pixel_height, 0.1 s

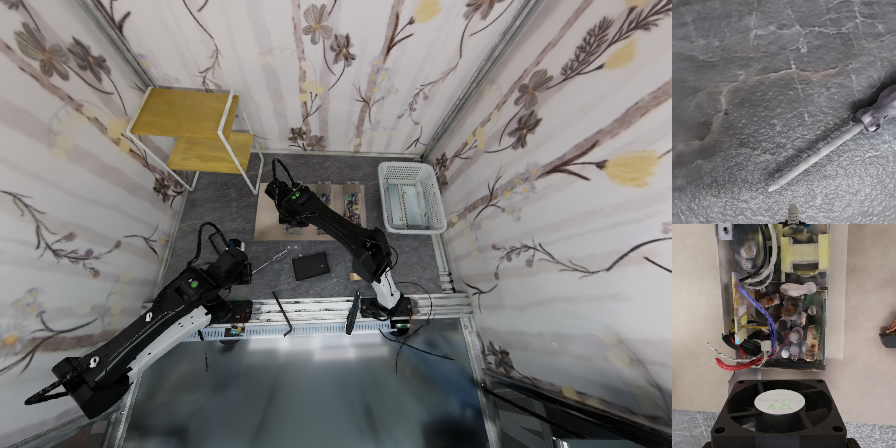R -101 733 324, -15 96 23, 99 15 3, 54. L -258 784 133, 15 93 33, 98 -17 4, 5. Camera 856, 8 92 39, 100 -8 0

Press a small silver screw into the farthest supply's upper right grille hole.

R294220117500500501489 L248271072500500500497
